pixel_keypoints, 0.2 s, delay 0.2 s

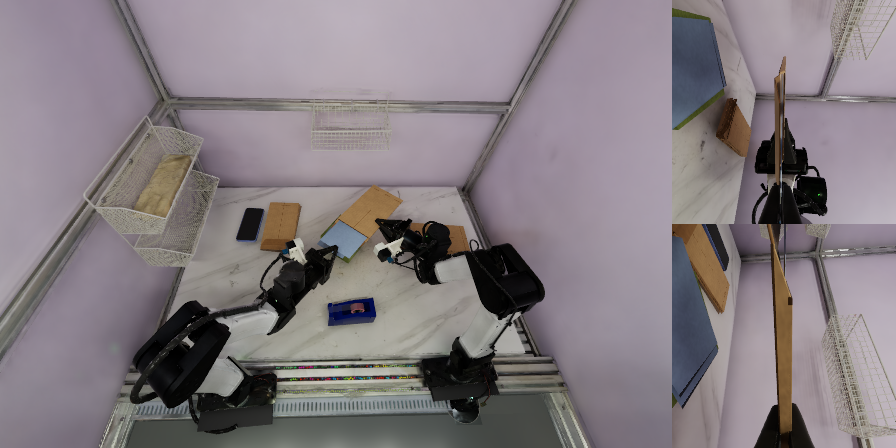R 137 -5 874, -81 -49 33, 7 -64 -77, 5. L -6 74 792, 60 -57 56, 8 -65 -75, 1. Camera 875, 3 -61 -79

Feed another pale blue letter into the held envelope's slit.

R577527498542500493543495501 L476574520502529517503532509
